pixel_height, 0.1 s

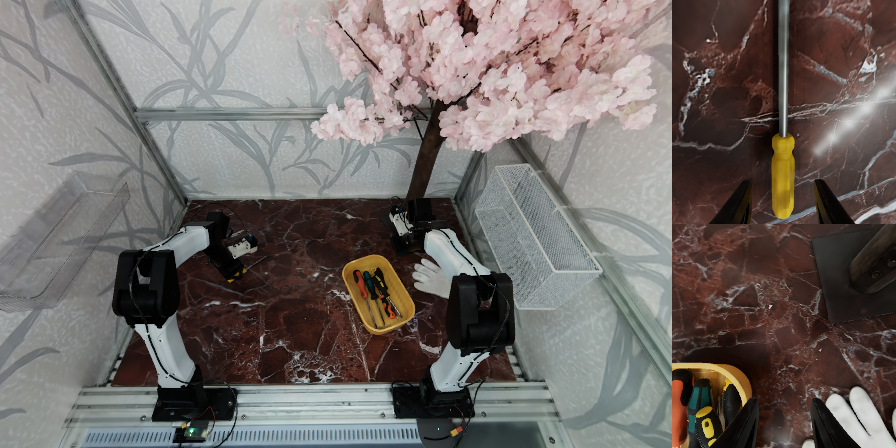R 201 763 544, -15 87 46, 94 -1 34, 37. L -342 852 502, 10 99 8, 69 -1 -72, 44. Camera 884, 0 77 64, 100 0 0

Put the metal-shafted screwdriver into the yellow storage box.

R400245124499495502499 L237273016500501500501
